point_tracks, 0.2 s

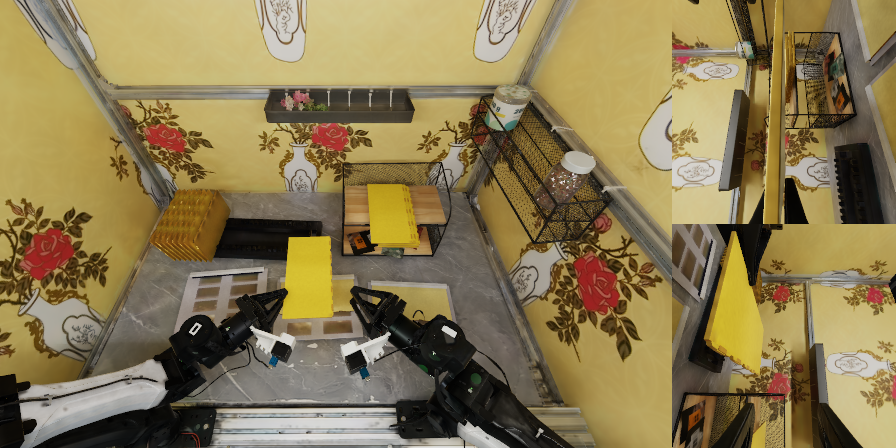R 43 149 593, -75 -50 43, -1 -64 -77, 43. L -119 158 652, 72 -52 46, -1 65 76, 4. Camera 799, -1 -64 -77
0: (408.1, 337.3, 0.542)
1: (356.5, 304.6, 0.617)
2: (358.1, 290.5, 0.569)
10: (234.8, 331.9, 0.597)
11: (283.1, 297.6, 0.661)
12: (281.7, 292.5, 0.643)

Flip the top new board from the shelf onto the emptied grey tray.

0: (403.0, 333.4, 0.563)
1: (353.0, 302.9, 0.637)
2: (354.5, 288.7, 0.588)
10: (234.7, 331.8, 0.597)
11: (282.9, 297.2, 0.660)
12: (281.8, 292.9, 0.645)
